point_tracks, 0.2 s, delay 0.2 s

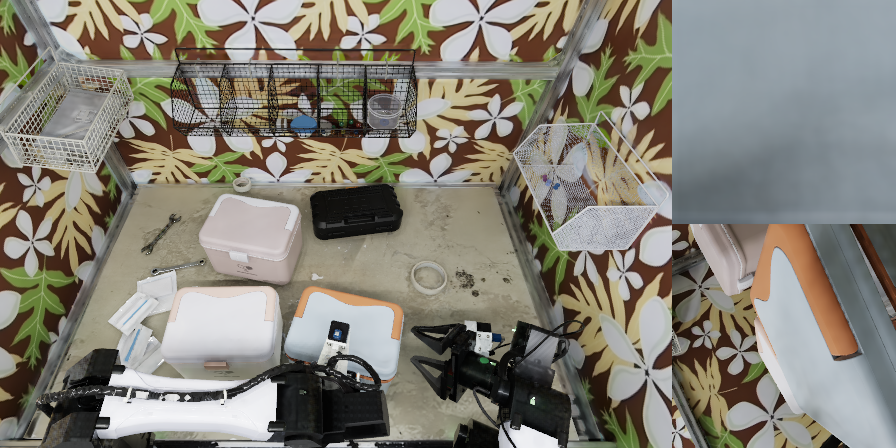R 143 213 683, -75 -19 64, 7 93 36, 63. L -1 268 708, 15 -1 99, 97 18 -15, 30. Camera 876, 0 -63 -78
0: (486.6, 376.6, 0.607)
1: (418.4, 326.3, 0.668)
2: (418.1, 365.3, 0.698)
10: (322.9, 403.6, 0.590)
11: (348.9, 376.0, 0.705)
12: (321.7, 369.3, 0.712)

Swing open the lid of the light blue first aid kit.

0: (486.1, 372.6, 0.612)
1: (418.7, 322.7, 0.674)
2: (418.1, 362.2, 0.703)
10: (326.0, 375.6, 0.564)
11: (348.4, 362.5, 0.678)
12: (322.9, 355.8, 0.685)
